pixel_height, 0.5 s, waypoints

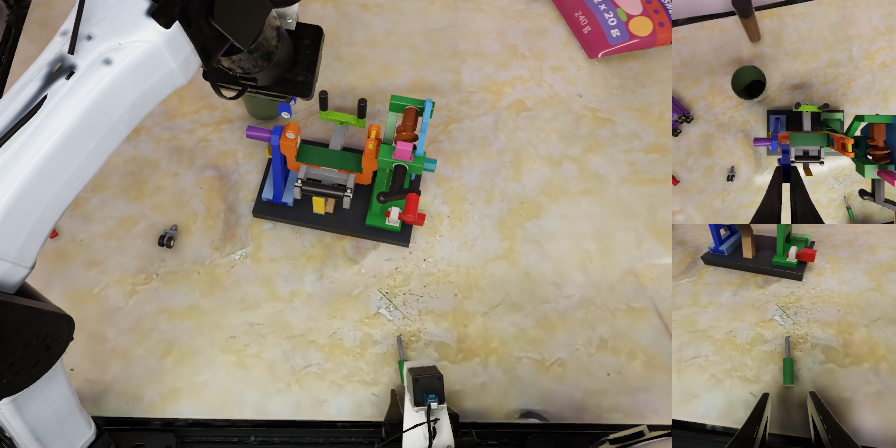R 82 678 75, -8 60 80, 100 1 10, 35. L -60 467 378, 10 89 44, 98 0 -22, 7. Camera 712, -1 91 41, 100 1 0

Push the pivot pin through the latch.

R405374016502499500499 L282078243499500500493
